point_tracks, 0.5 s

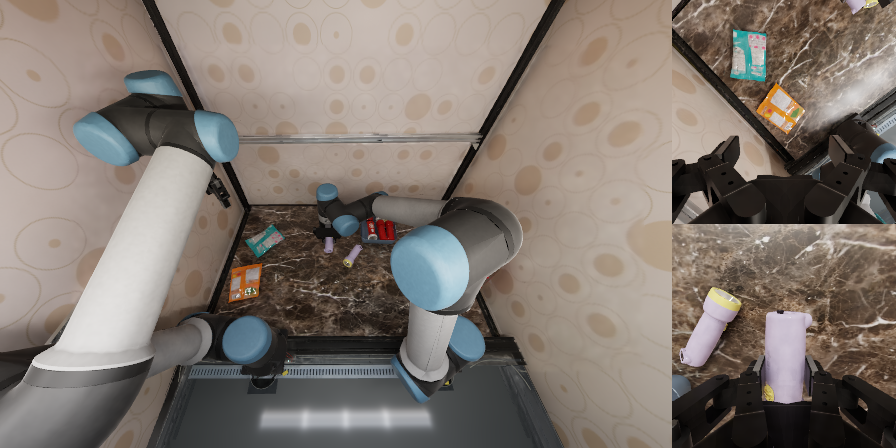R -31 74 932, 0 64 77, -100 1 -1, 34. L -344 -75 603, -1 64 77, 77 50 -41, 85. Camera 884, 0 -64 -77
0: (328.4, 223.2, 0.840)
1: (335.1, 240.2, 0.932)
2: (323.2, 240.4, 0.932)
10: (197.5, 162.7, 0.511)
11: (228.2, 206.7, 0.581)
12: (209.0, 190.8, 0.624)

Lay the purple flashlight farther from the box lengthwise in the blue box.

0: (366.6, 202.9, 0.919)
1: (365.9, 220.6, 1.011)
2: (361.8, 220.4, 1.011)
10: (197.5, 162.7, 0.511)
11: (228.2, 206.8, 0.581)
12: (209.1, 190.8, 0.624)
